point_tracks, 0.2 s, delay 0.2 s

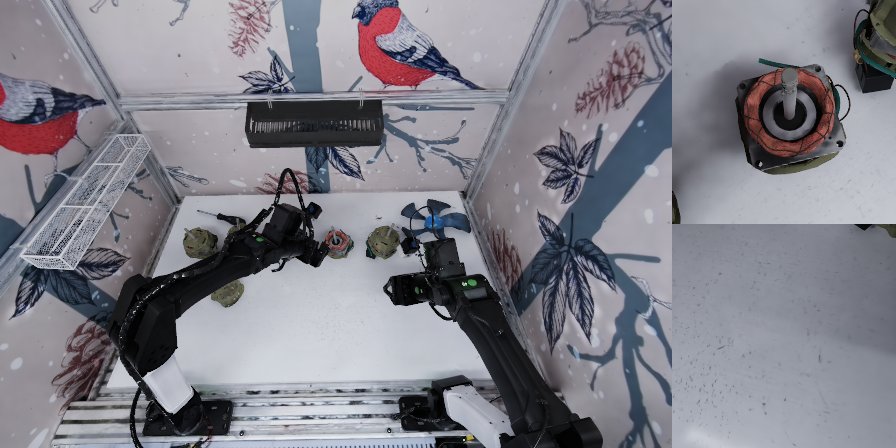R 155 158 771, -39 17 90, 91 -6 41, 64. L -63 54 873, 43 1 90, 81 43 -39, 91. Camera 880, -1 -64 -77
0: (430.2, 288.4, 0.662)
1: (383.8, 289.9, 0.753)
2: (411.9, 285.0, 0.788)
10: (289.8, 245.3, 0.764)
11: (329.7, 252.3, 0.851)
12: (298.8, 234.4, 0.895)

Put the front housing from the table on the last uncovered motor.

0: (436.9, 281.3, 0.670)
1: (397.7, 281.0, 0.779)
2: (428.5, 277.1, 0.795)
10: (270.6, 258.2, 0.748)
11: (312.7, 261.6, 0.839)
12: (280.2, 244.3, 0.879)
